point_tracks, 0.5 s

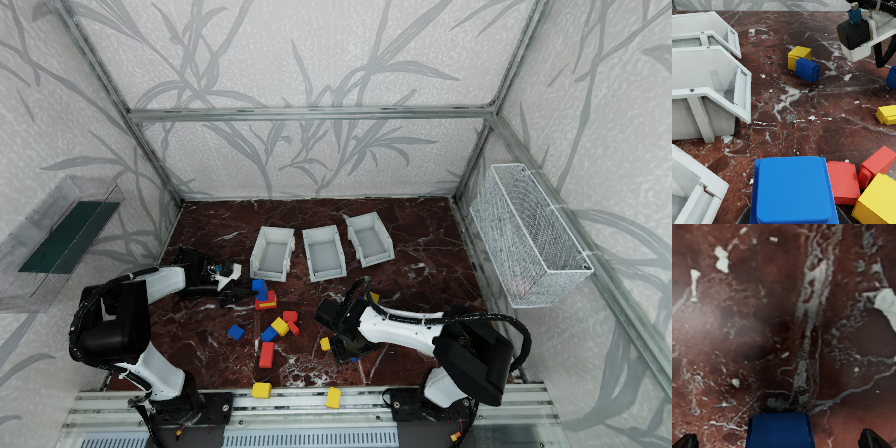R 50 355 813, 2 61 79, 94 -29 20, 74. L -237 184 843, 95 8 29, 13 77 -63, 31. Camera 886, -1 -63 -78
0: (355.3, 338.0, 0.718)
1: (338.3, 357.3, 0.804)
2: (369.3, 344.7, 0.823)
10: (209.3, 286.9, 0.809)
11: (253.6, 295.8, 0.827)
12: (254.5, 279.8, 0.859)

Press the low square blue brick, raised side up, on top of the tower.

0: (349.2, 325.0, 0.747)
1: (340.0, 359.0, 0.801)
2: (367.0, 347.4, 0.820)
10: (209.3, 286.8, 0.809)
11: (253.9, 290.7, 0.837)
12: (254.2, 284.5, 0.850)
